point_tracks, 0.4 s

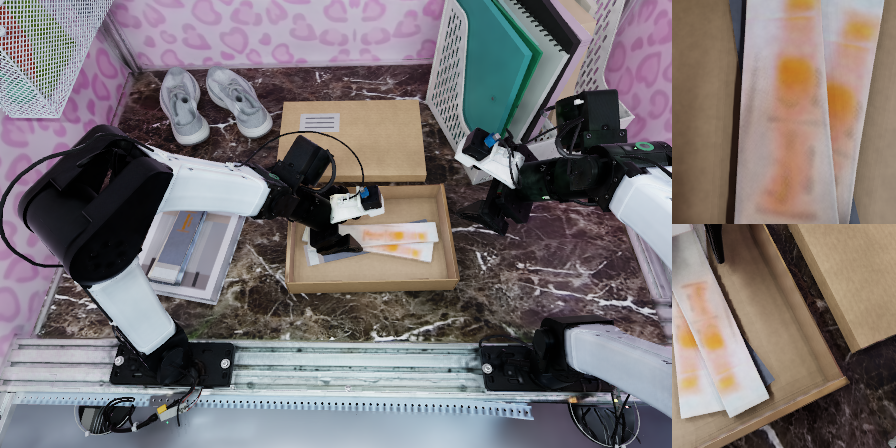R 220 -56 650, -56 3 83, 41 -86 31, 89. L 36 14 766, 68 33 65, 3 88 -47, 67. Camera 713, -4 -49 -87
0: (547.0, 180.5, 0.551)
1: (462.5, 218.3, 0.634)
2: (482.9, 161.9, 0.667)
10: (309.2, 209.1, 0.687)
11: (356.4, 252.4, 0.745)
12: (354.1, 211.2, 0.786)

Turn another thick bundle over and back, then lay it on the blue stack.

0: (547.0, 180.6, 0.551)
1: (462.5, 218.4, 0.634)
2: (482.9, 161.9, 0.667)
10: (311.3, 212.2, 0.700)
11: (357.2, 255.2, 0.757)
12: (354.5, 214.8, 0.800)
